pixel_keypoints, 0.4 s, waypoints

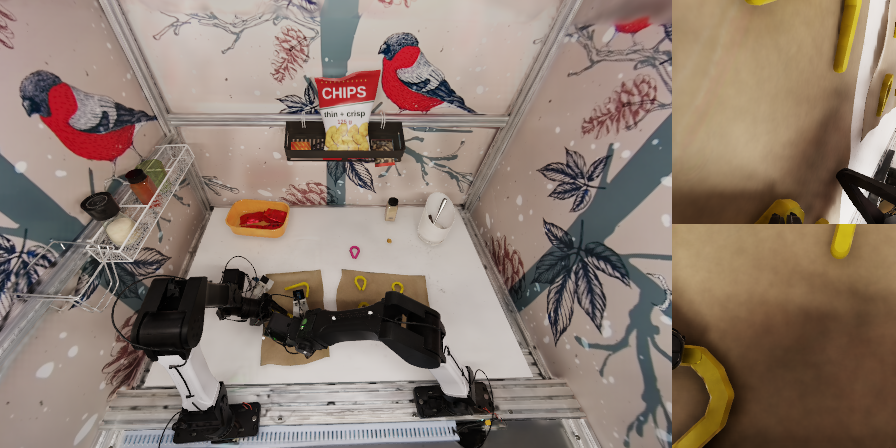R -100 317 845, -14 18 97, 97 -15 17, 74. L -169 285 869, 80 31 51, 58 -60 -55, 0. Camera 858, 2 -67 -74

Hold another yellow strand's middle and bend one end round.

R469663502452655502485644503 L411624500449632502446636502
